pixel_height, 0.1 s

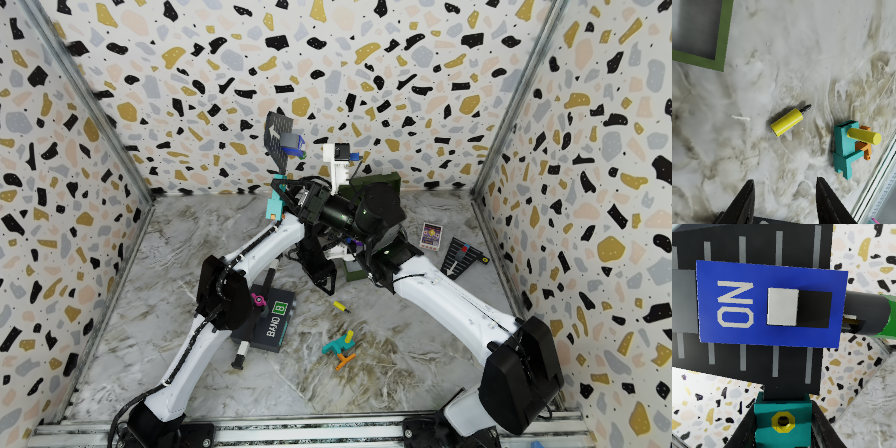R -97 425 446, -89 -24 38, 10 71 70, 34. L -25 805 457, 31 90 -31, 44 -43 -79, 40. Camera 884, 0 77 64, 100 0 0

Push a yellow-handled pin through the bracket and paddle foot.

R282185460501500500466 L326288064503526482501
